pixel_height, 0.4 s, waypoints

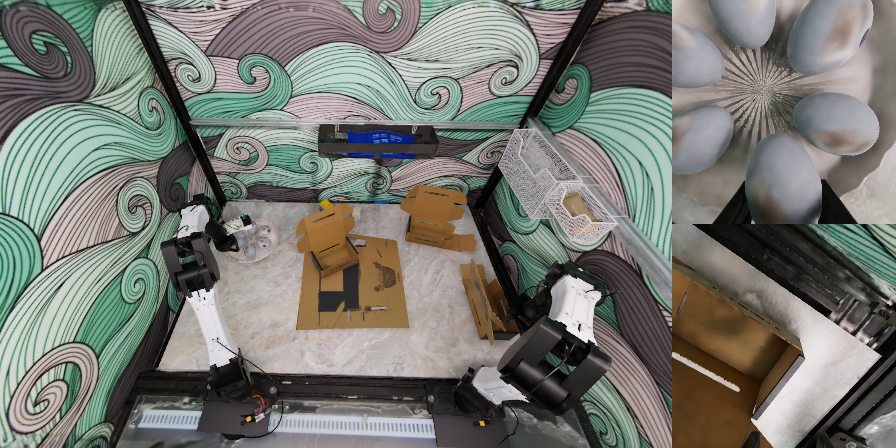R 492 759 278, -3 100 -3, 53 -1 -85, 39. L -389 827 614, 23 96 19, 53 4 -85, 42. Camera 882, -1 76 65, 100 1 0

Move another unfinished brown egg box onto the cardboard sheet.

R509332079501567496501 L265254111531553512494
